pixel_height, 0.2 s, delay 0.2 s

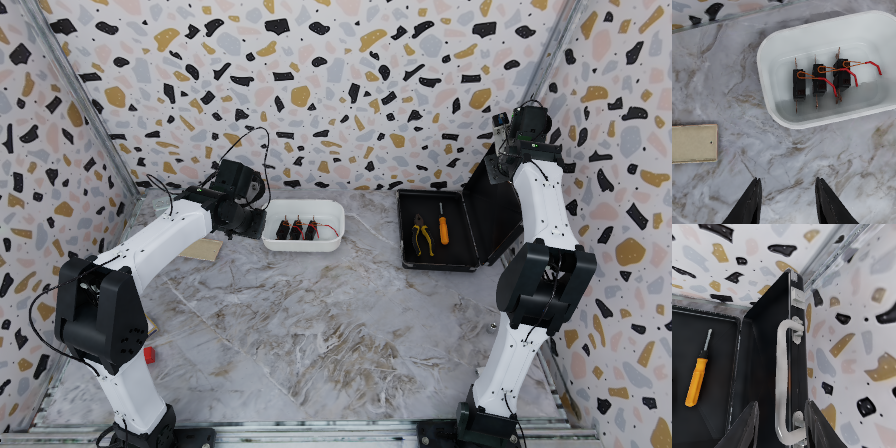R 426 567 683, 32 66 68, 91 -41 -4, 32. L -184 676 579, 11 84 54, 98 1 -22, 40. Camera 855, 2 75 66, 100 -3 0

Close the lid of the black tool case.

R505169272500500500501 L253226179500500500501
